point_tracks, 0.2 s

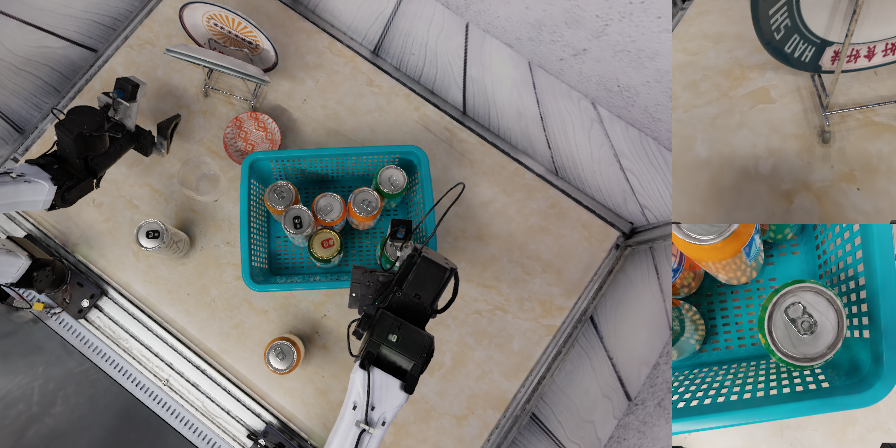R 91 88 774, 6 -22 97, 100 9 -4, 80. L -358 -229 934, 41 -67 62, 87 50 -3, 88. Camera 960, 0 -18 -98
0: (395.7, 306.8, 0.657)
1: (360.9, 275.1, 0.776)
2: (421.8, 280.9, 0.772)
10: (112.2, 142.8, 0.860)
11: (178.2, 121.9, 0.932)
12: (131.5, 95.1, 0.935)

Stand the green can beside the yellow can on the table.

0: (403.4, 299.1, 0.660)
1: (365.5, 268.2, 0.778)
2: (425.9, 272.3, 0.776)
10: (112.2, 142.8, 0.860)
11: (178.2, 121.8, 0.932)
12: (131.5, 95.0, 0.935)
